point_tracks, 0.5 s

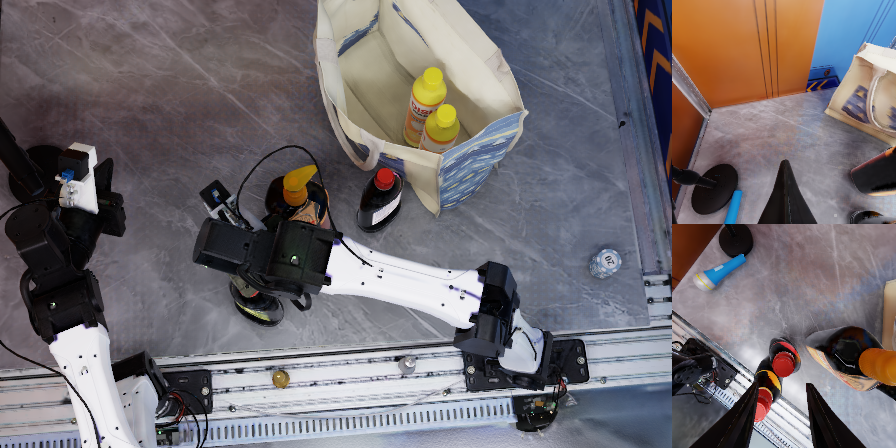R -123 36 1177, -30 -8 95, 76 -62 19, 46. L -325 -80 1182, 21 -80 56, 98 21 -7, 0. Camera 1376, 0 -27 -96
0: (267.4, 259.4, 1.062)
1: (230.4, 263.9, 1.170)
2: (267.0, 234.8, 1.183)
10: (74.6, 236.3, 1.114)
11: (114.2, 169.5, 1.181)
12: (100.7, 166.6, 1.182)

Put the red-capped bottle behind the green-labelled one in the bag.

0: (266.8, 260.9, 1.064)
1: (231.0, 263.7, 1.173)
2: (267.9, 234.5, 1.184)
10: (74.7, 236.1, 1.114)
11: (114.3, 169.3, 1.181)
12: (100.8, 166.4, 1.182)
